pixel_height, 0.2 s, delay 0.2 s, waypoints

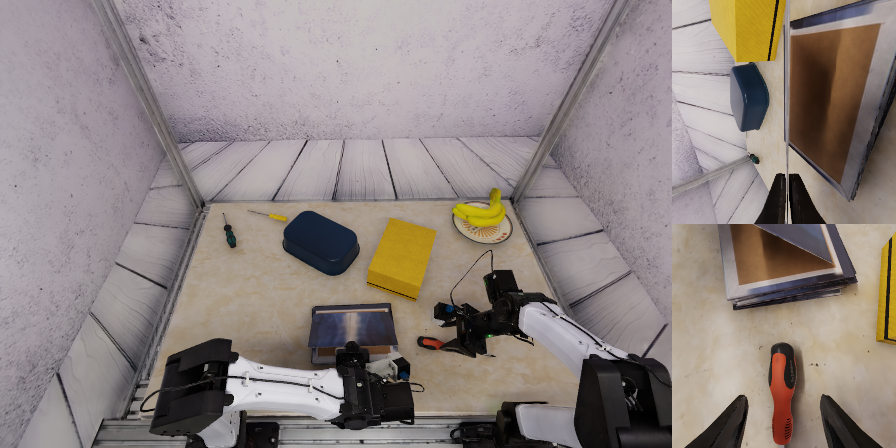R 257 812 343, -61 79 11, 18 0 98, 55. L 22 751 292, 0 55 84, 2 84 -55, 1. Camera 880, -1 75 66, 100 2 0

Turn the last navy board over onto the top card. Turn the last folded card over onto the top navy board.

R445335067500500499501 L351347130501500502499
